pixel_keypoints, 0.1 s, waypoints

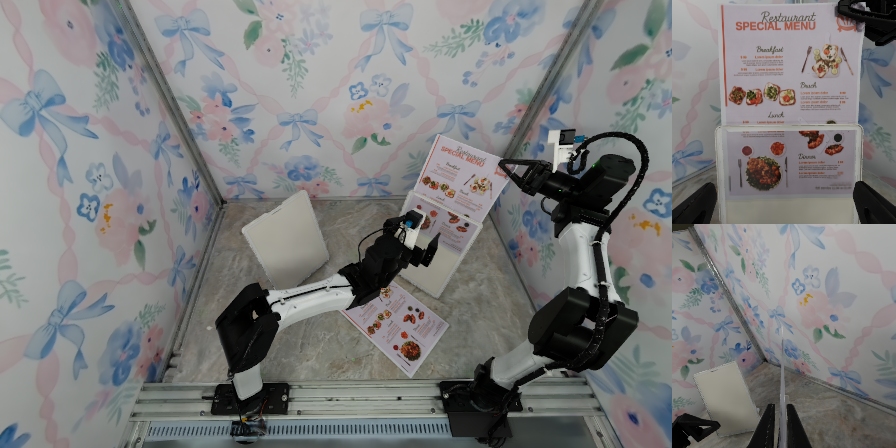R 415 -146 681, -76 -51 41, 60 -31 74, 8. L 217 10 719, 65 -58 49, 76 49 -42, 92. Camera 885, -2 -64 -77

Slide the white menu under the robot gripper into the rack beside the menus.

R706472546656439548657437537 L558550499604524496564489501
